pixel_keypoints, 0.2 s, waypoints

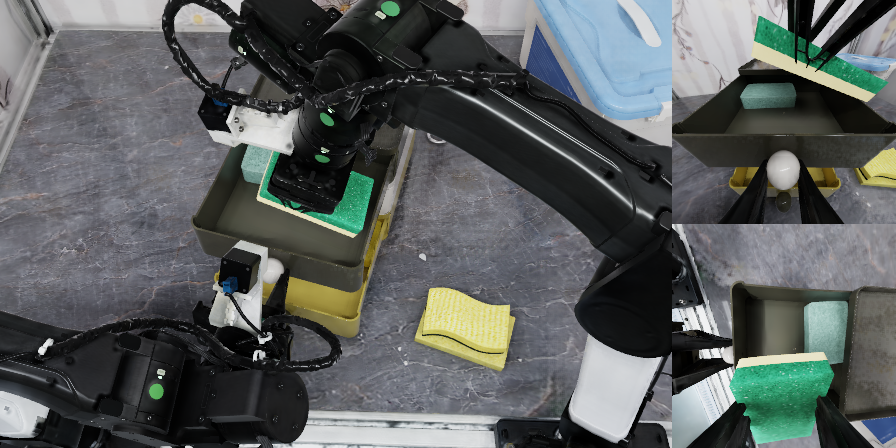R -34 -45 628, -26 33 91, 28 -87 40, 57. L -75 60 668, 27 -69 67, 96 25 -14, 29. Camera 773, -1 -52 -85

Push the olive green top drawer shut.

R487359518454483518475399514 L392713500453586500416570499
